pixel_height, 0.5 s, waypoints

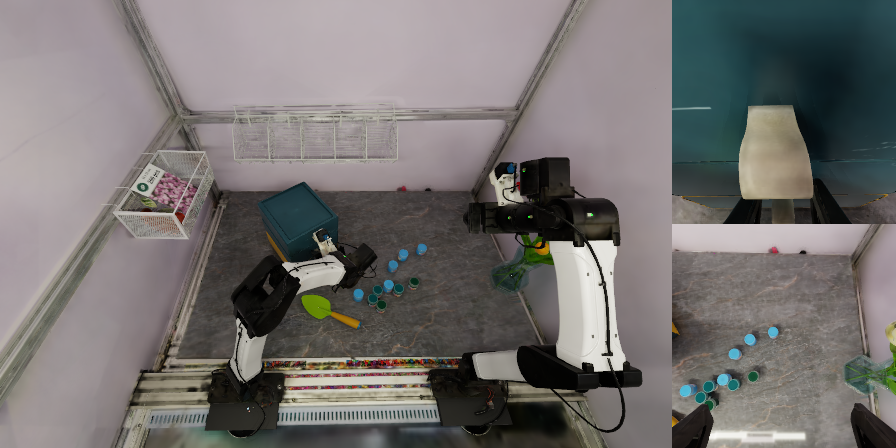R 363 501 421, -1 77 64, 100 0 2, 89. L -52 769 500, -53 40 75, 82 2 57, 34. Camera 891, 1 78 62, 100 -1 0

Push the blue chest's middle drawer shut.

R465226353496492501465 L325254152503499498499
